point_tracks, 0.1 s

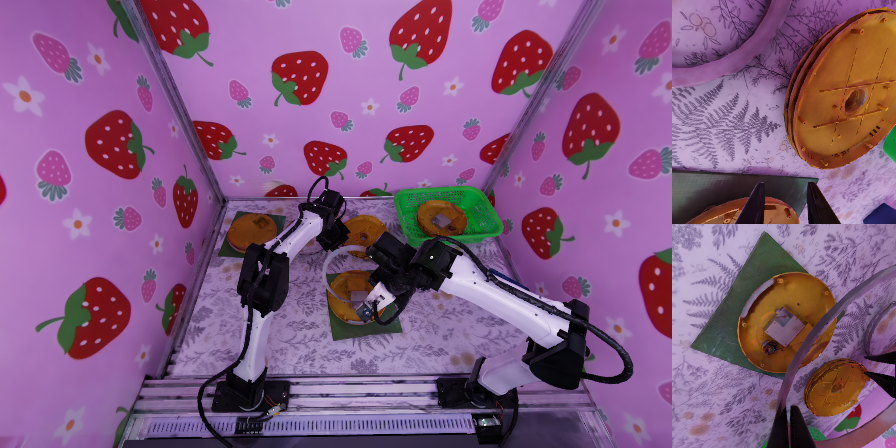R 115 176 718, -24 43 87, -68 -71 16, 3. L 16 70 955, 32 41 85, 77 -64 2, 28. Camera 874, 0 -64 -77
0: (399.8, 279.5, 0.614)
1: (382.6, 294.0, 0.716)
2: (376.5, 287.6, 0.720)
10: (328.8, 230.5, 0.853)
11: (345.8, 239.7, 0.955)
12: (335.3, 248.3, 0.954)

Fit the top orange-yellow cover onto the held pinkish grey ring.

0: (400.5, 278.9, 0.612)
1: (382.7, 293.1, 0.715)
2: (377.1, 287.1, 0.718)
10: (331.7, 232.1, 0.871)
11: (347.1, 239.1, 0.978)
12: (337.3, 248.5, 0.975)
